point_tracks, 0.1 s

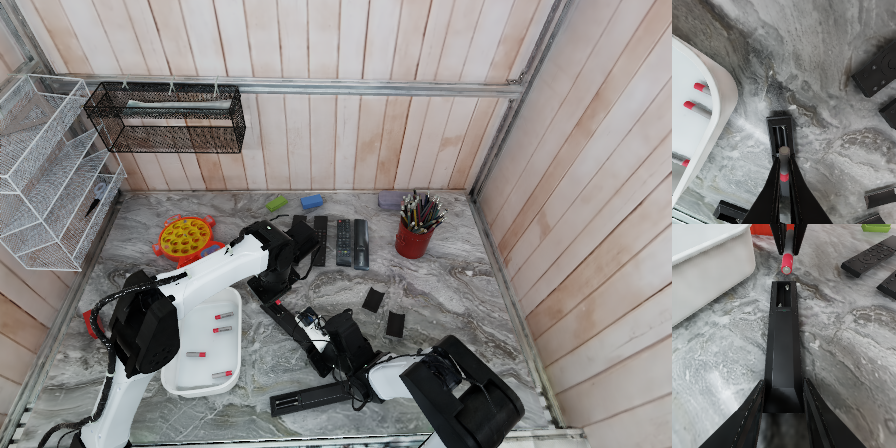R -59 276 884, -59 0 81, 67 -56 49, 40. L -150 167 893, -17 51 84, 73 -51 45, 9. Camera 879, 3 -64 -77
0: (341.5, 355.4, 0.787)
1: (301.9, 350.3, 0.870)
2: (319.7, 332.1, 0.899)
10: (274.6, 273.9, 0.792)
11: (278.1, 290.4, 0.900)
12: (268.1, 297.6, 0.887)

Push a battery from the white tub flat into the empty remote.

0: (341.5, 355.4, 0.787)
1: (303.7, 348.4, 0.873)
2: (318.0, 333.9, 0.896)
10: (275.7, 278.7, 0.807)
11: (276.2, 293.7, 0.914)
12: (269.9, 299.1, 0.905)
